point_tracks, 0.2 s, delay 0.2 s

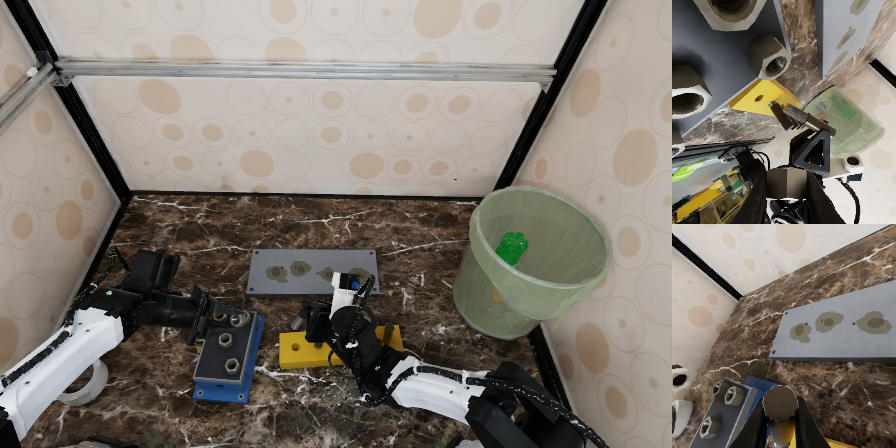R -52 171 824, -54 -38 75, 75 19 64, 21. L -204 191 776, 78 26 57, 27 -96 7, 26. Camera 881, 3 -65 -76
0: (342.8, 338.6, 0.734)
1: (303.9, 303.8, 0.811)
2: (319.1, 305.0, 0.837)
10: (173.5, 311.4, 0.707)
11: (237.7, 308.1, 0.777)
12: (231.0, 330.5, 0.774)

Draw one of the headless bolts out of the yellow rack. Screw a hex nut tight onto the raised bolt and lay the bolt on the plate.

0: (354.9, 308.2, 0.726)
1: (310.4, 272.4, 0.785)
2: (318.2, 278.0, 0.812)
10: (182.7, 296.8, 0.709)
11: (249.1, 286.3, 0.758)
12: (246.5, 304.7, 0.767)
